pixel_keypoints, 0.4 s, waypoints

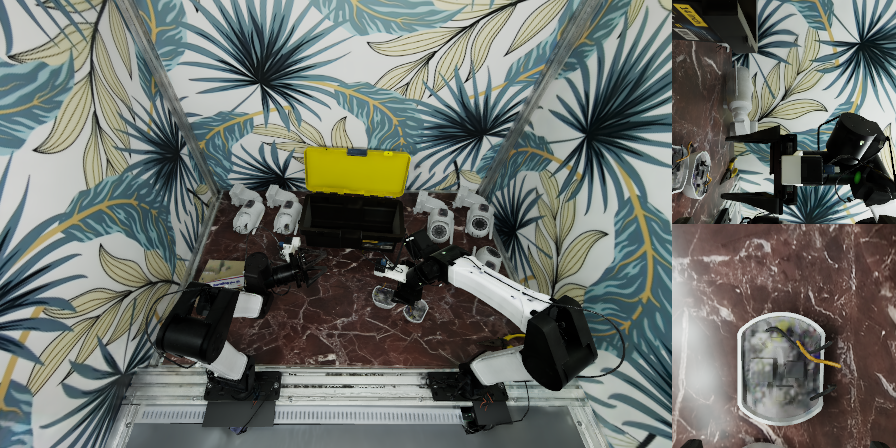R 186 195 846, -34 48 81, 31 -75 58, 72. L -40 113 812, 94 -26 21, 0 -62 -78, 80. Camera 884, 0 -62 -79

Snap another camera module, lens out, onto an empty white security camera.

R570581551546621543553578549 L446576500486543496487571504
